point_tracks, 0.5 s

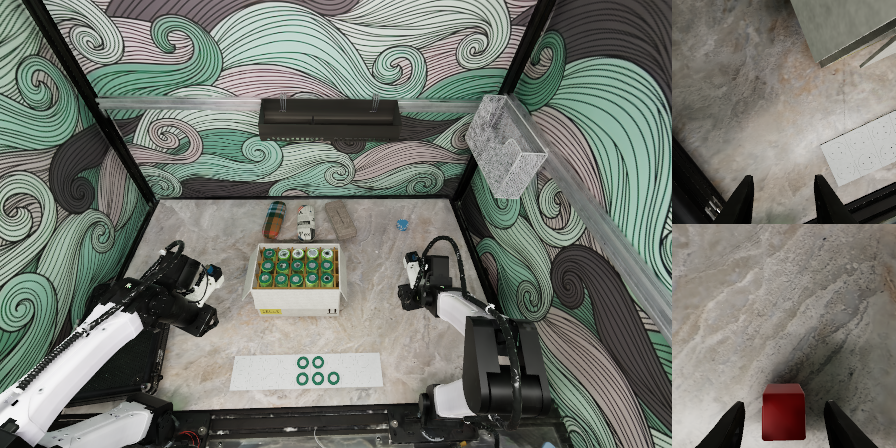R 214 198 921, -13 14 98, 97 -17 16, 54. L -309 228 758, 11 43 90, 92 30 -26, 39. Camera 865, 2 -65 -76
0: (427.3, 295.9, 0.804)
1: (397.9, 295.2, 0.915)
2: (422.0, 289.9, 0.927)
10: (178.1, 310.3, 0.651)
11: (216.4, 324.4, 0.751)
12: (196.1, 315.0, 0.766)

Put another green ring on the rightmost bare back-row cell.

0: (420.2, 309.5, 0.724)
1: (384.2, 307.0, 0.829)
2: (410.6, 309.0, 0.846)
10: (244.3, 344.8, 0.653)
11: (281.1, 348.6, 0.751)
12: (261.5, 336.5, 0.774)
